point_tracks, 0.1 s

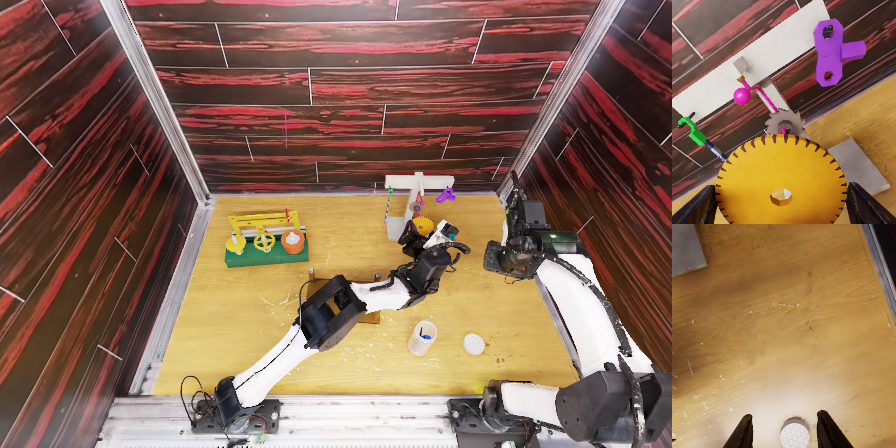R 398 100 781, 14 25 96, 95 25 -20, 40. L 249 17 925, 9 -74 67, 85 41 33, 77. Camera 885, -1 -63 -77
0: (517.1, 257.1, 0.666)
1: (484.5, 261.1, 0.787)
2: (509.9, 267.8, 0.775)
10: (424.8, 263.3, 0.845)
11: (433.3, 236.3, 0.941)
12: (408.0, 223.1, 0.909)

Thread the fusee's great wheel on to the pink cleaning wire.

0: (517.0, 257.0, 0.666)
1: (484.4, 261.0, 0.787)
2: (509.8, 267.7, 0.775)
10: (426.6, 264.0, 0.839)
11: (430.9, 233.5, 0.927)
12: (415.7, 225.9, 0.910)
